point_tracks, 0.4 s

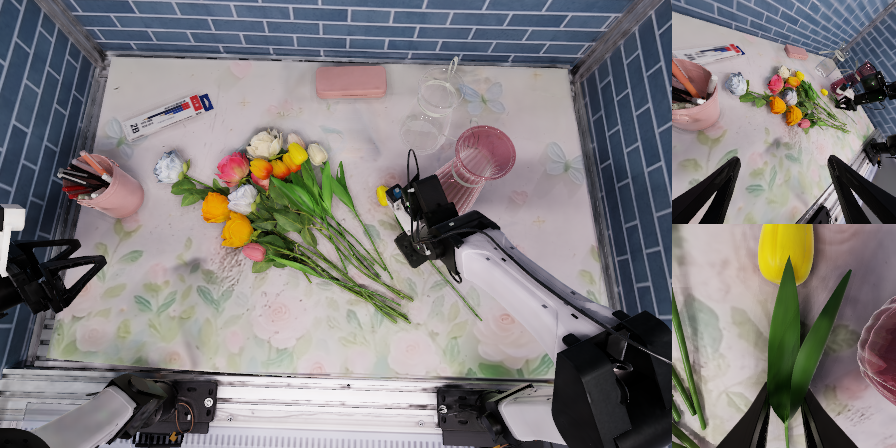R 165 33 750, -1 6 100, 84 -55 4, 28. L -389 47 557, 61 -41 68, 79 23 -57, 92. Camera 747, 1 -26 -96
0: (432.0, 239.3, 0.631)
1: (406.1, 246.6, 0.749)
2: (425.6, 233.7, 0.751)
10: (-17.7, 297.4, 0.475)
11: (97.0, 265.3, 0.525)
12: (68.2, 244.9, 0.588)

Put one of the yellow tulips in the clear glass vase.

0: (432.5, 239.7, 0.630)
1: (412.3, 243.2, 0.749)
2: (420.3, 237.8, 0.750)
10: (-17.8, 297.4, 0.475)
11: (97.0, 265.2, 0.525)
12: (68.1, 244.8, 0.588)
